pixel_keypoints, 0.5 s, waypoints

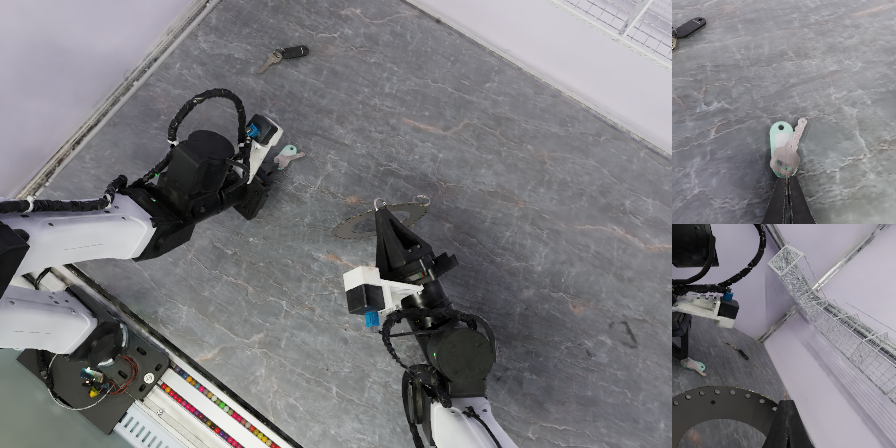R 60 -5 624, -43 -90 9, 66 -38 -65, 2. L -107 -88 799, 50 -35 79, 74 64 -19, 1. Camera 769, 0 -27 -96

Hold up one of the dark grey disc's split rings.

R592625498543498497553490501 L381452503437423503429413502
